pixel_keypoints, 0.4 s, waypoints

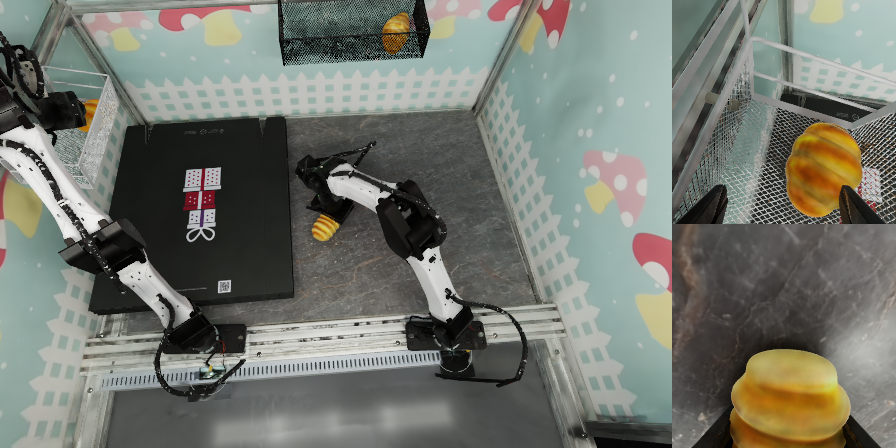R -4 -28 1081, 9 34 94, 84 47 -25, 57. L -575 -234 757, -26 -33 91, 96 -20 20, 72. Camera 965, 1 -46 -89

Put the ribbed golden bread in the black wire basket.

R494461499489477498508493500 L196337497251327498198337496
